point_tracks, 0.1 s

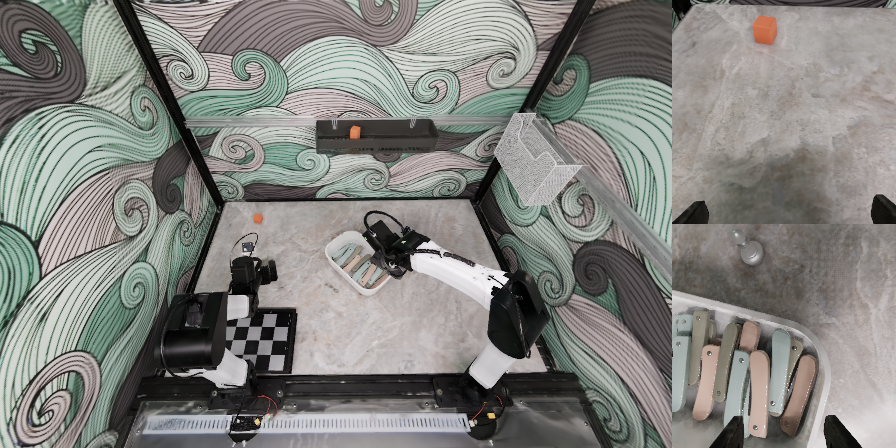R 164 124 867, 8 21 97, 83 53 -18, 46. L -271 141 947, -9 -32 94, 99 -11 6, 93. Camera 876, -1 -64 -76
0: (392.3, 259.9, 0.750)
1: (378.6, 257.3, 0.873)
2: (396.6, 269.0, 0.861)
10: (251.1, 282.5, 0.834)
11: (274.4, 262.7, 0.951)
12: (241.6, 266.5, 0.944)

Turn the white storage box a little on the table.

0: (389.7, 260.3, 0.744)
1: (379.5, 263.2, 0.865)
2: (395.2, 274.9, 0.847)
